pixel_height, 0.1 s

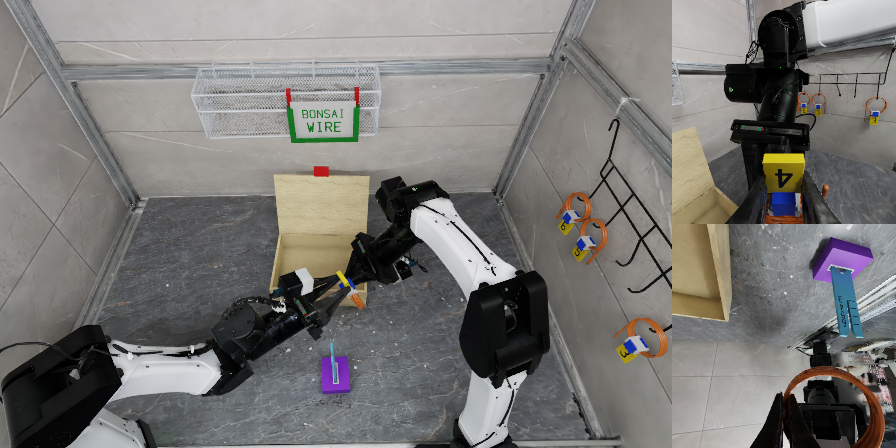R 19 665 419, -67 71 -22, 32 1 -95, 6. L -1 605 373, 84 -19 51, 53 3 -85, 27. Camera 885, -1 76 65, 100 1 0

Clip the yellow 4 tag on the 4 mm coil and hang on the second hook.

R346280230498500505494 L340291260495500506473
